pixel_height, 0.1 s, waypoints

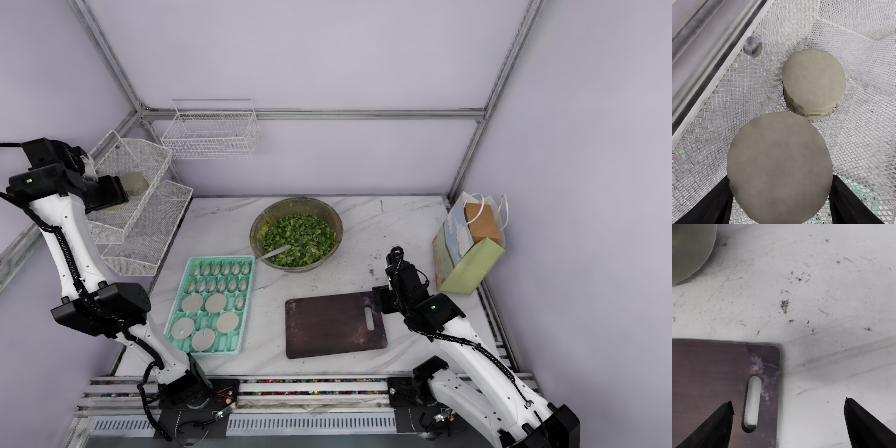R 154 736 359, -12 78 61, 98 0 19, 79. L -585 519 512, -29 75 60, 90 -1 44, 63. Camera 876, 0 77 64, 100 0 0

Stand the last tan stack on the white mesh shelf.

R390291141500500500501 L114203336493500498497
